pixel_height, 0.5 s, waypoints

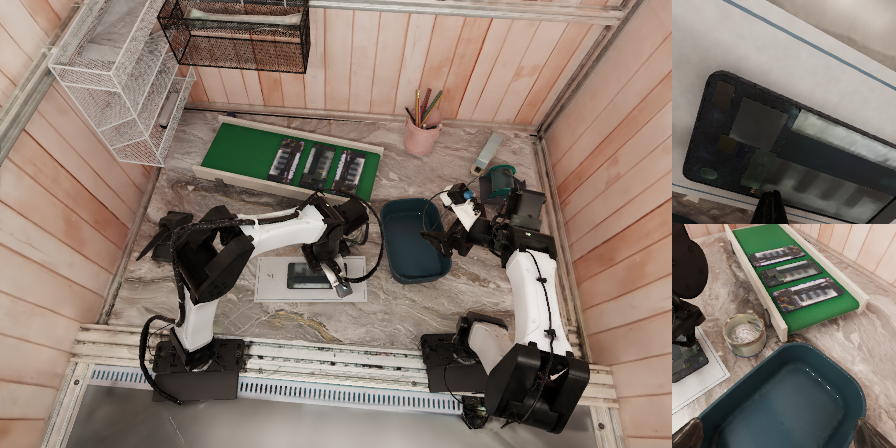R 227 757 404, -68 51 53, 62 2 78, 92. L -21 914 364, -1 100 0, -91 -1 -41, 1. Camera 942, 0 89 46, 100 0 0

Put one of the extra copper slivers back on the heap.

R437221186500500500501 L326265022500500500515
